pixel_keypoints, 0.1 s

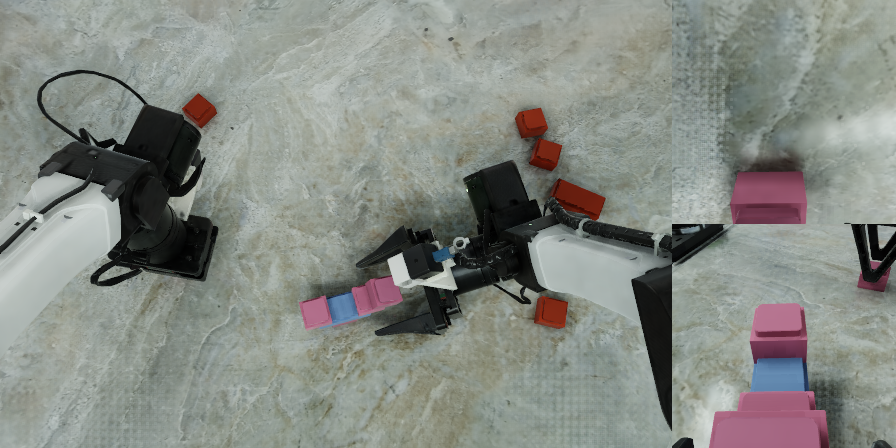R 49 86 708, -92 33 20, -26 -91 31, 80. L -193 43 728, 0 31 95, 98 17 -5, 59. Camera 742, 0 -29 -96

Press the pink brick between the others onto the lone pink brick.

R630562499545666504523552499 L317509513378559511314542511
